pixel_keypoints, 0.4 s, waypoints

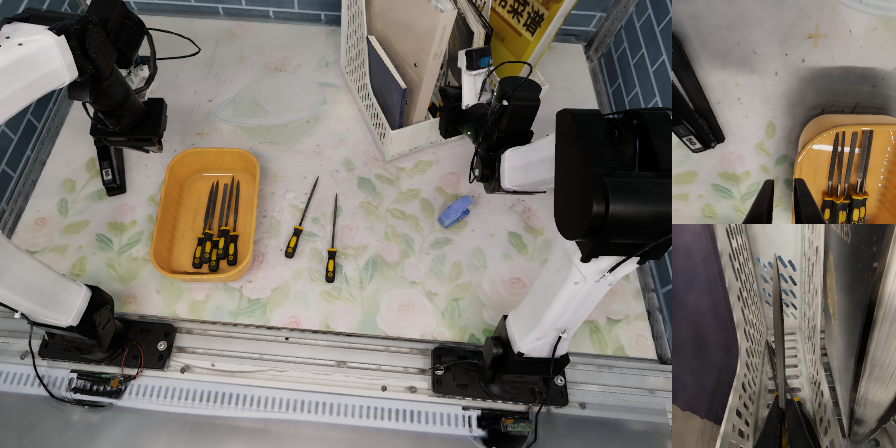R 203 -242 790, -33 -68 66, 94 -28 18, 4. L -309 -131 719, -1 32 95, 100 -1 1, 17. Camera 710, 0 -43 -90

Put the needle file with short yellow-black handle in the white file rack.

R646354497600303491622295494 L283320500326383500307384500
